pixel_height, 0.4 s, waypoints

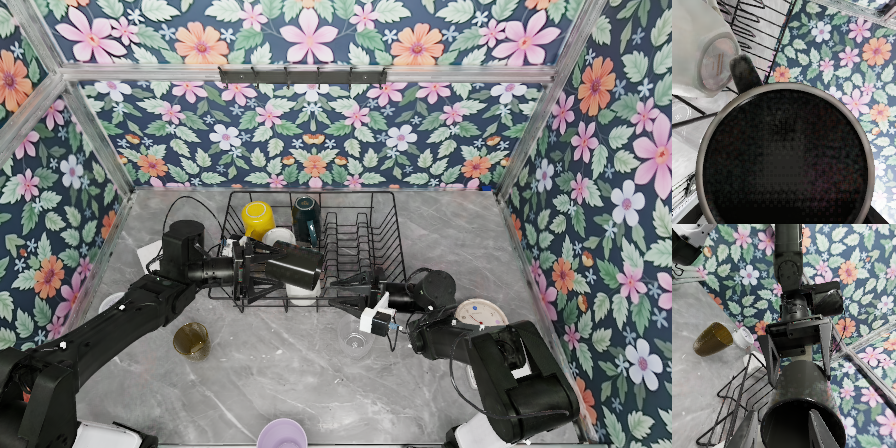R 4 669 373, -100 -8 2, 8 -83 55, 34. L -113 673 431, 94 25 23, 16 -92 36, 75. Camera 900, 1 78 63, 100 -1 0

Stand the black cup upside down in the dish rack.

R348304187460514488501 L261261258513500534460
